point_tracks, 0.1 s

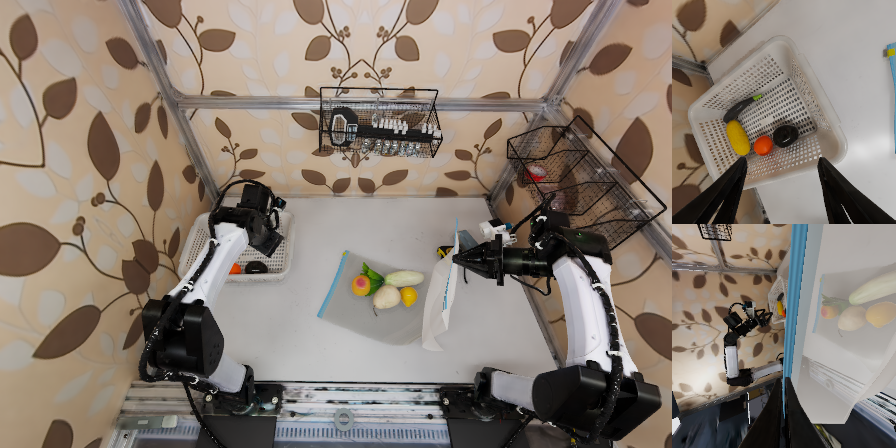R 278 79 664, -86 2 52, 38 70 61, 3. L -212 44 844, -8 20 98, 85 53 -4, 72. Camera 889, 0 -63 -78
0: (521.4, 261.3, 0.602)
1: (458.0, 255.6, 0.657)
2: (459.3, 262.0, 0.671)
10: (254.5, 232.1, 0.727)
11: (275.8, 247.9, 0.843)
12: (248.9, 231.0, 0.846)

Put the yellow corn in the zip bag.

0: (521.3, 261.4, 0.602)
1: (458.1, 256.1, 0.658)
2: (459.2, 261.6, 0.670)
10: (242.1, 227.2, 0.729)
11: (263.5, 245.5, 0.843)
12: (234.8, 231.4, 0.844)
